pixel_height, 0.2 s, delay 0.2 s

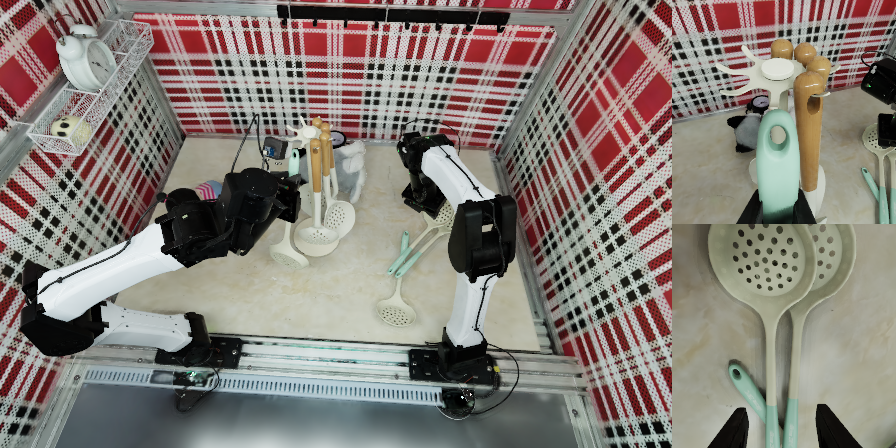R 252 756 550, 30 95 4, 74 -21 -64, 40. L -82 514 454, 35 31 88, 93 1 -37, 19. Camera 885, 1 83 56, 100 -1 0

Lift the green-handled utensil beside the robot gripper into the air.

R424220106503501512491 L291176371499497500481
